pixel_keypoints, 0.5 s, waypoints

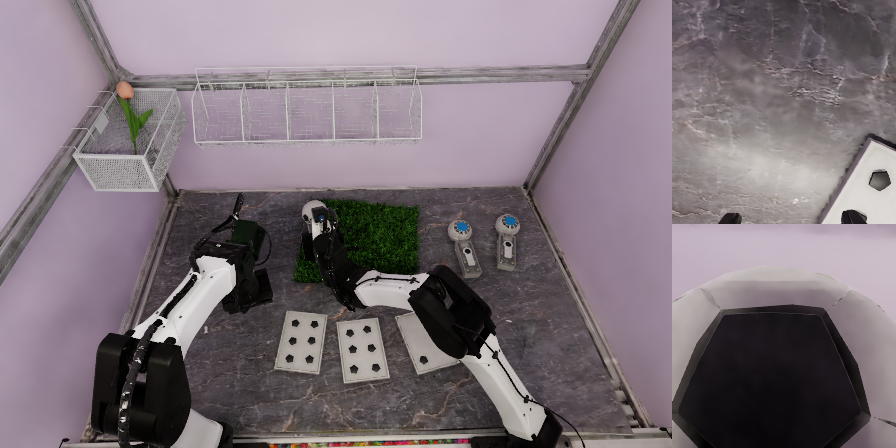R -53 4 991, -28 -62 73, 96 -22 17, 51. L -190 176 858, -4 48 88, 95 -27 18, 45. Camera 878, -1 -64 -77

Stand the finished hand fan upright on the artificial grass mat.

R491558512473510508484506501 L404590526427623510403637507
